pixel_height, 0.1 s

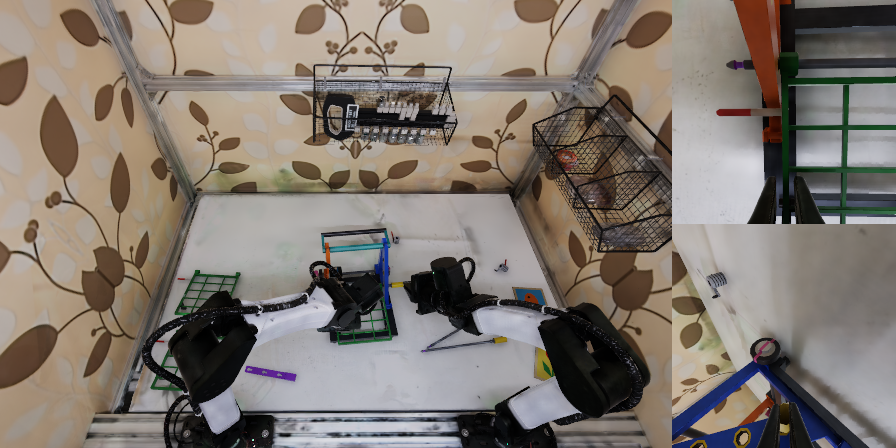R 191 833 469, -41 66 63, 5 71 -71, 6. L -2 830 375, -5 93 36, 100 2 8, 12. Camera 898, 0 77 63, 100 0 0

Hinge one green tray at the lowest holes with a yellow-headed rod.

R409286065500501499501 L337317071502498498499
